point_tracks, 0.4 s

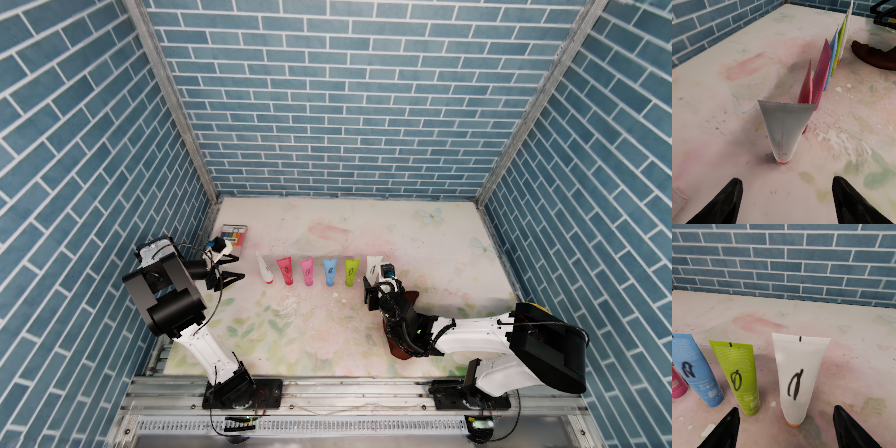R 120 161 851, -21 -54 81, 98 -14 16, 63. L -295 130 859, 79 2 61, 44 67 -60, 63. Camera 893, 3 -64 -77
0: (391.3, 310.1, 0.753)
1: (362.9, 280.8, 0.844)
2: (389.7, 275.9, 0.858)
10: (193.8, 270.5, 0.785)
11: (241.0, 278.3, 0.834)
12: (234.4, 257.3, 0.884)

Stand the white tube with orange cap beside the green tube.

0: (395.6, 309.5, 0.733)
1: (367.3, 283.3, 0.834)
2: (395.1, 278.2, 0.843)
10: (193.8, 270.5, 0.786)
11: (241.0, 278.3, 0.834)
12: (234.5, 257.4, 0.884)
